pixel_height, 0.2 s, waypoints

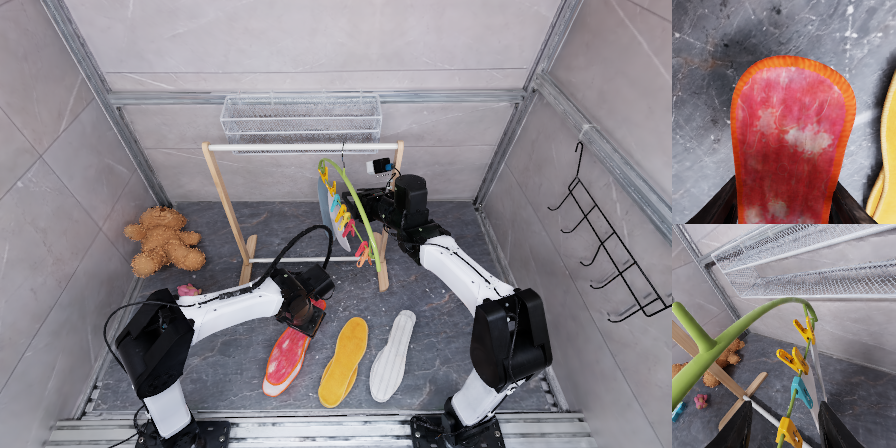R 44 582 605, -66 22 72, 74 33 58, 47. L -84 824 377, 4 98 19, 90 5 -43, 56. Camera 895, 0 75 66, 100 0 0

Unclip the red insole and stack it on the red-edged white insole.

R354197306500500499501 L301330042495499507496
